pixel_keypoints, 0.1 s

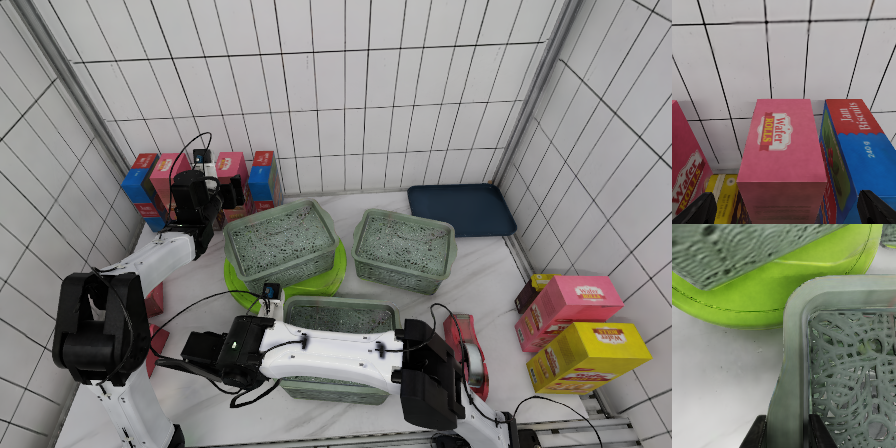R -114 227 703, 8 7 99, 100 4 -8, 25. L -289 -111 877, -2 -58 82, 100 -2 0, 84. Camera 818, -2 -66 -75

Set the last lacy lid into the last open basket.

R426697502438669500448670503 L375470538410434534367435535
